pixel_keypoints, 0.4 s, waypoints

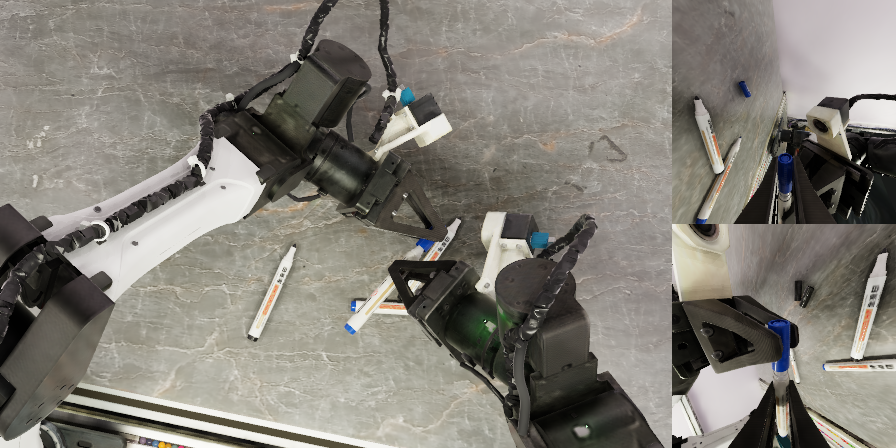R 69 52 621, -59 -40 71, 47 54 70, 13. L 98 5 631, 83 54 15, 19 -1 -98, 14. Camera 748, 1 -13 -99

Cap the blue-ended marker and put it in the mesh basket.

R672648487586533495592547481 L489448502584554503577557482
